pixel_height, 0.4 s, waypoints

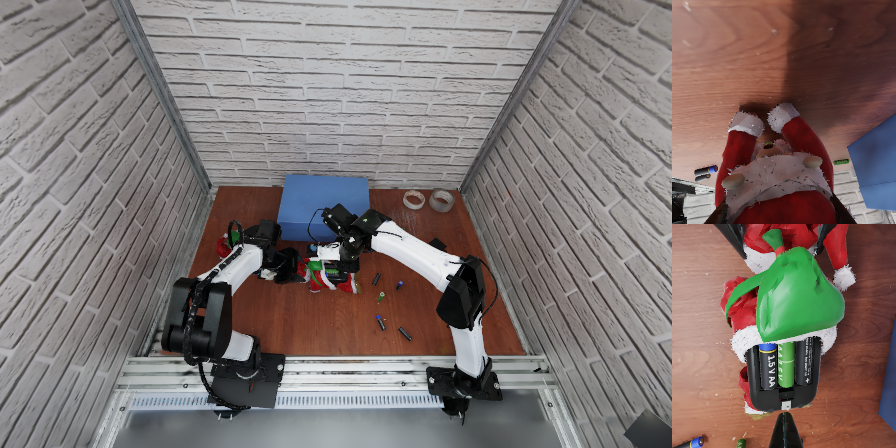R 41 739 408, -23 97 10, -1 -10 99, 0. L -79 795 410, 58 80 15, -7 -13 99, 50. Camera 886, 3 79 61, 100 -4 0

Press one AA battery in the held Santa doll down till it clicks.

R341264139495496498500 L301272092513498502489
